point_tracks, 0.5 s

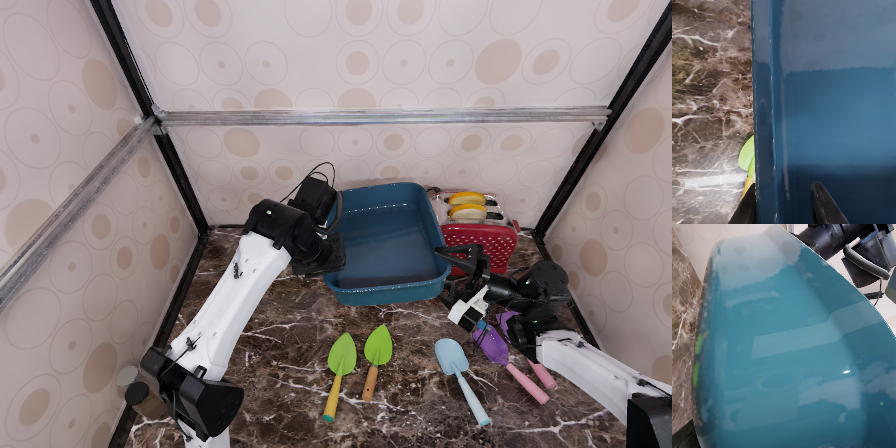R 199 90 667, -93 -30 21, 11 -77 -63, 83. L -8 87 697, 32 37 87, 94 -24 -24, 28. Camera 847, -2 -70 -72
0: (496.7, 289.3, 0.643)
1: (427.8, 285.5, 0.699)
2: (443.2, 250.4, 0.635)
10: (309.9, 248.2, 0.592)
11: (342.9, 263.3, 0.691)
12: (321.2, 268.1, 0.703)

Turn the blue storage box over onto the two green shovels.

0: (498.1, 288.4, 0.638)
1: (431.0, 278.8, 0.684)
2: (441.7, 255.6, 0.639)
10: (307.7, 249.4, 0.584)
11: (340.3, 264.1, 0.684)
12: (317.8, 269.1, 0.695)
